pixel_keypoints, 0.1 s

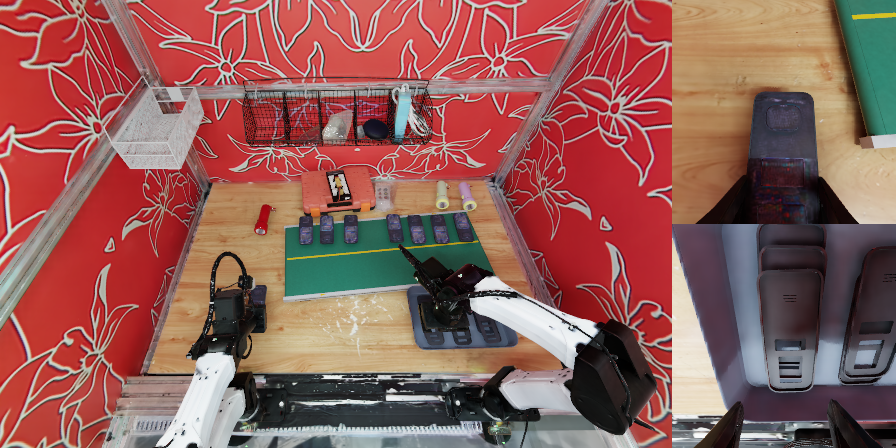R 264 269 790, 3 62 78, 100 -4 -1, 62. L -230 243 857, 2 -6 100, 100 -2 -2, 47. Camera 864, -2 -61 -79

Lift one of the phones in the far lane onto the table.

R612627504586655504613652505 L407654508424629507416629506
